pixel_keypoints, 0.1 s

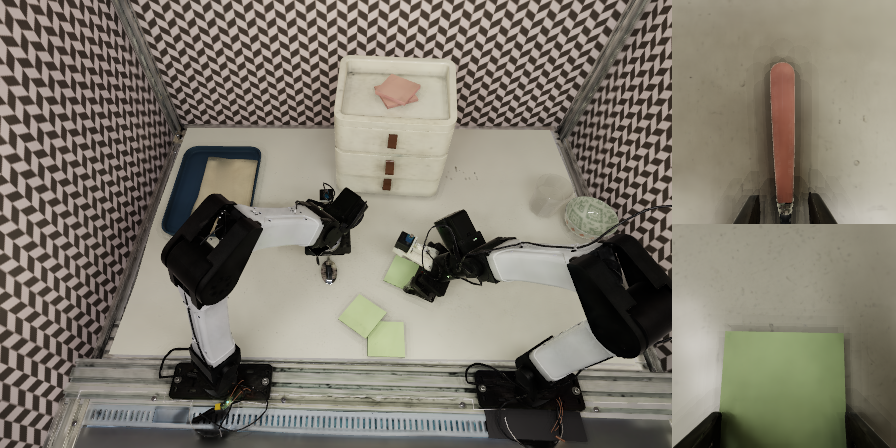R 180 119 938, -47 28 84, 46 -73 50, 74. L -20 45 986, -1 12 99, 100 -4 2, 31. Camera 859, -2 -57 -82

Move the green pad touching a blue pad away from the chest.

R615561499573590510582563488 L491524510501529509484530509
